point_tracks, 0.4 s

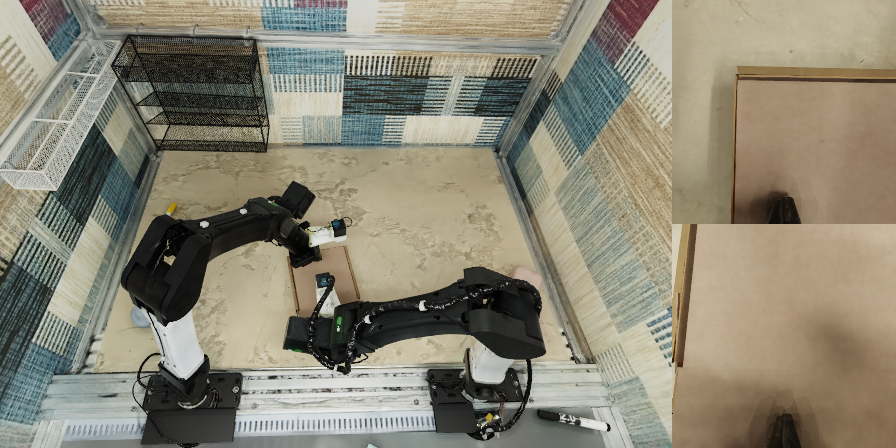R -16 213 844, -12 -2 99, 98 -18 11, 0. L -47 84 932, 43 45 78, 22 79 -57, 0. Camera 882, 3 -57 -82
0: (334.9, 334.4, 0.724)
1: (324.5, 318.6, 0.842)
2: (333.1, 316.8, 0.845)
10: (292.4, 237.2, 0.838)
11: (318.0, 260.7, 0.926)
12: (316.4, 254.0, 0.937)

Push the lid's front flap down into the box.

0: (333.9, 338.0, 0.746)
1: (323.2, 323.4, 0.864)
2: (331.6, 321.6, 0.866)
10: (291.9, 237.7, 0.837)
11: (317.3, 261.2, 0.926)
12: (315.8, 254.5, 0.938)
